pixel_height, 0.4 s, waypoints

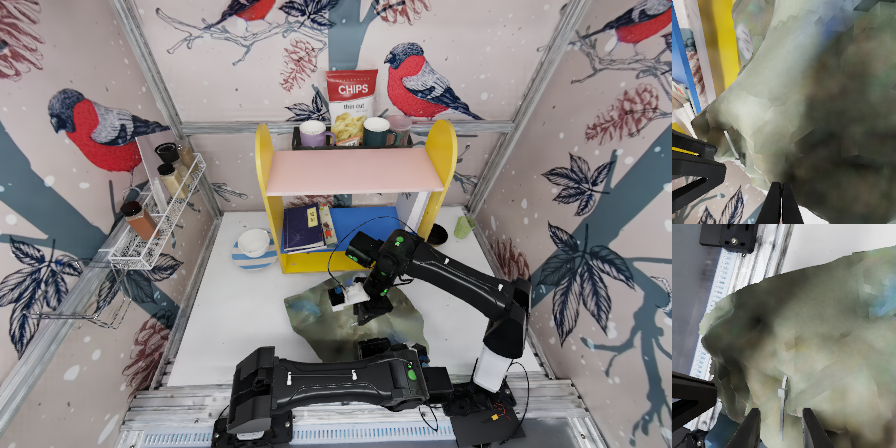R 66 677 294, -33 90 -30, -31 19 93, 25. L 79 695 224, -16 73 66, 12 68 -72, 0. Camera 890, 0 74 67, 100 0 0

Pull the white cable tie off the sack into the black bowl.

R356325182502501502499 L365354140489497507500
